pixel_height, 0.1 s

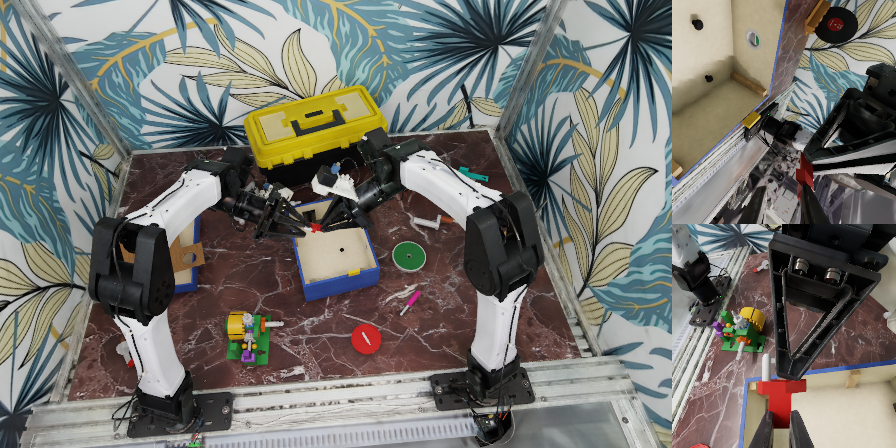R -30 689 449, -80 52 -30, -19 25 95, 13. L -81 694 446, 90 38 -20, 43 -84 34, 26. Camera 882, -1 84 55, 100 1 0

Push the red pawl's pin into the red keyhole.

R326224194501500501487 L306226199505500499499
